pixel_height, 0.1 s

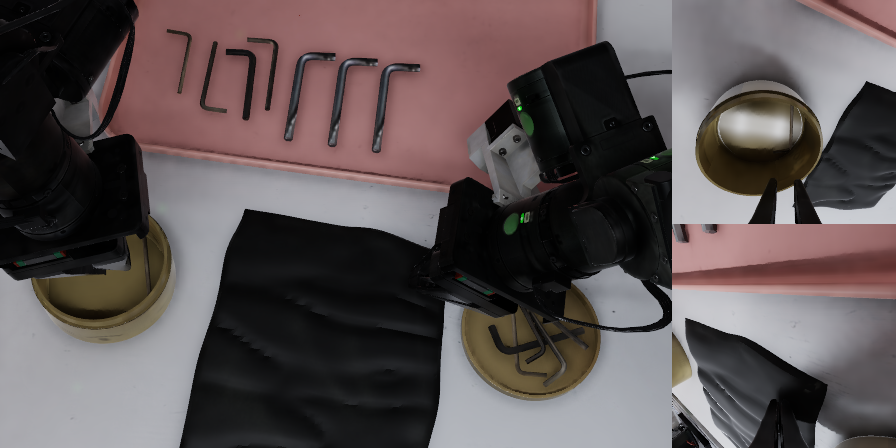R 84 683 290, -57 81 10, 80 58 -15, 0. L -136 631 282, 19 98 2, 97 -19 17, 11. Camera 701, 2 90 44, 100 -3 0

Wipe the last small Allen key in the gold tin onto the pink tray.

R430287012498500498500 L132256036500500498499
